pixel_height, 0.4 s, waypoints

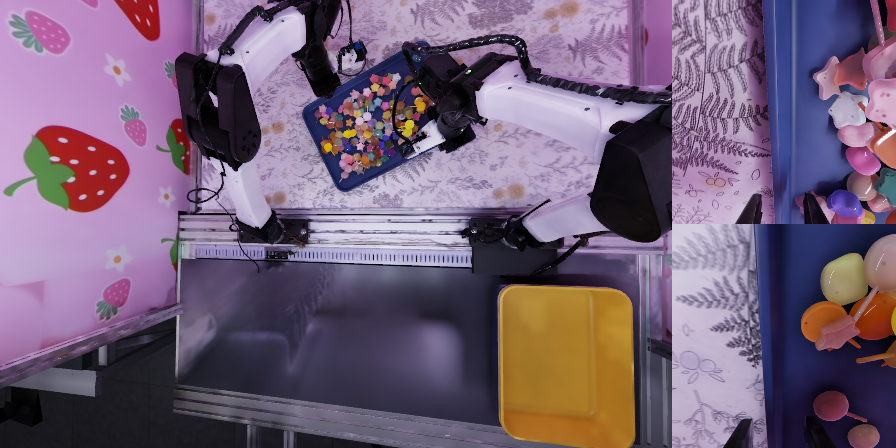R 145 664 222, 1 100 0, -44 0 90, 29. L -141 663 368, 0 100 -1, 42 -1 -91, 24. Camera 701, -17 98 2, 98 17 0

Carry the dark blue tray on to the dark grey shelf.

R440143019499502500499 L328093019501499500501
